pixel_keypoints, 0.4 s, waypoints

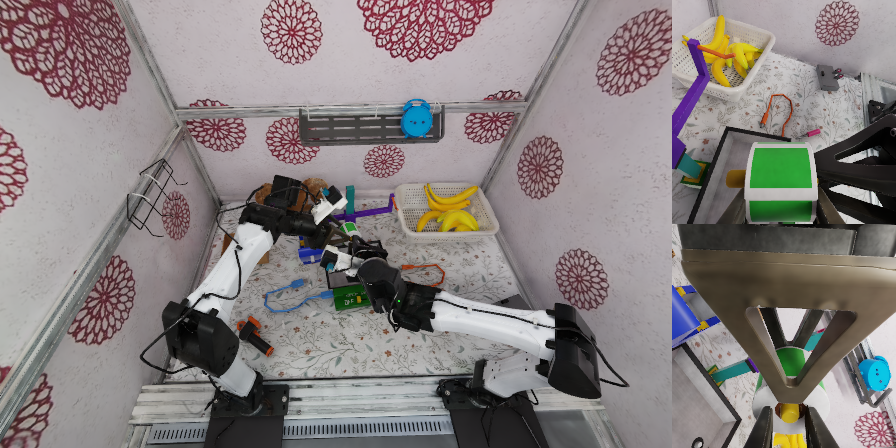R 49 48 711, -29 -61 74, 40 -78 -49, 21. L 15 22 724, 86 19 48, 28 61 -74, 40. Camera 881, -2 -64 -77

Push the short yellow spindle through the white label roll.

R537581500516535497521521502 L464500500507516521504509480
